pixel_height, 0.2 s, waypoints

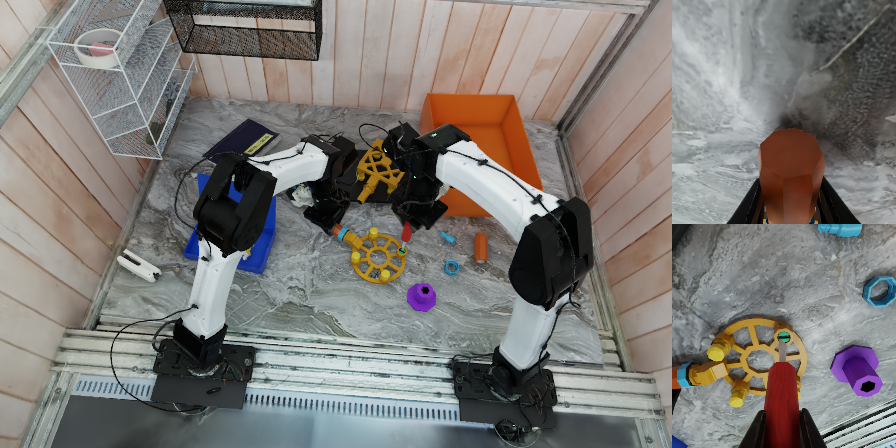R 168 754 459, -1 100 0, 73 1 -69, 21. L 2 869 523, 14 99 -10, 56 0 83, 30. Camera 894, 1 85 52, 100 -1 0

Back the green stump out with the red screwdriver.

R410227131500500500479 L332226025500500500470
